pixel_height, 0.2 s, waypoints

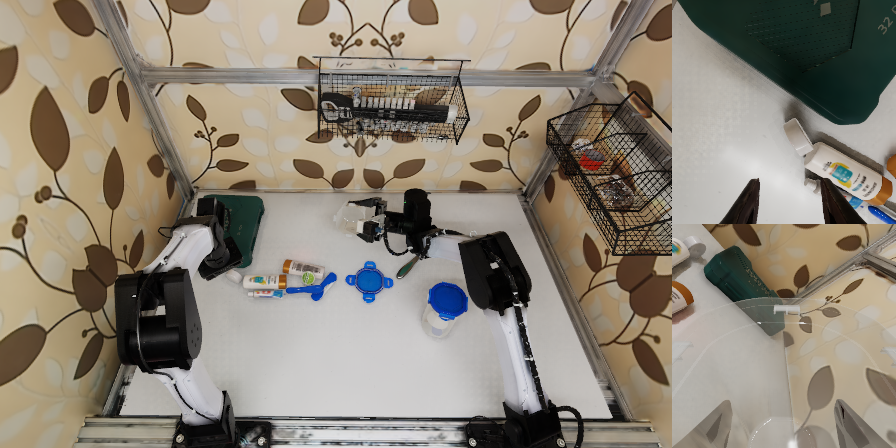R 45 756 658, -95 12 29, 8 -80 59, 71. L -287 788 509, -10 96 26, 85 -5 52, 45. Camera 885, 0 77 64, 100 0 0

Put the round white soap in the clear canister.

R352216129500500500490 L226268081494454503494
